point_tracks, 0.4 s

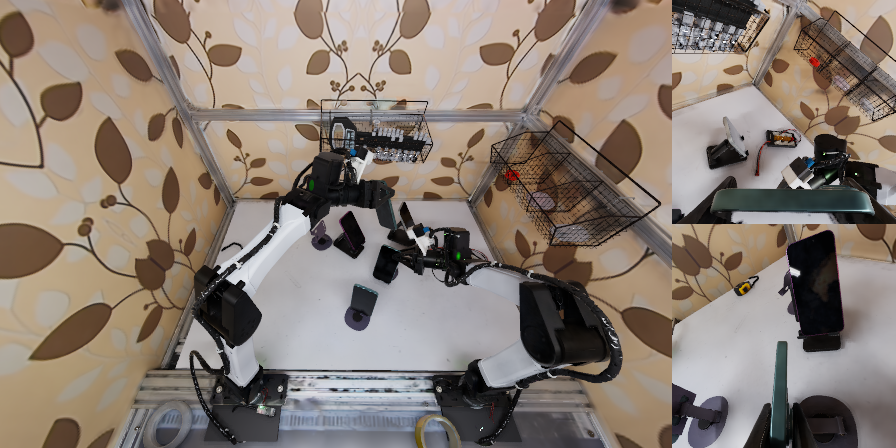R 202 104 776, -87 -5 49, 47 -40 79, 11. L 122 -87 636, 89 -10 45, 47 20 -86, 71. Camera 798, 0 -64 -77
0: (436.3, 259.8, 0.717)
1: (395.9, 257.8, 0.763)
2: (398.4, 253.0, 0.788)
10: (342.3, 193.7, 0.581)
11: (392.2, 193.3, 0.596)
12: (371.0, 190.4, 0.675)

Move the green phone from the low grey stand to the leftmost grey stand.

0: (444.0, 246.3, 0.668)
1: (400.9, 243.3, 0.720)
2: (402.6, 240.5, 0.736)
10: (360.1, 223.1, 0.570)
11: (400.6, 228.8, 0.623)
12: (378.8, 219.8, 0.677)
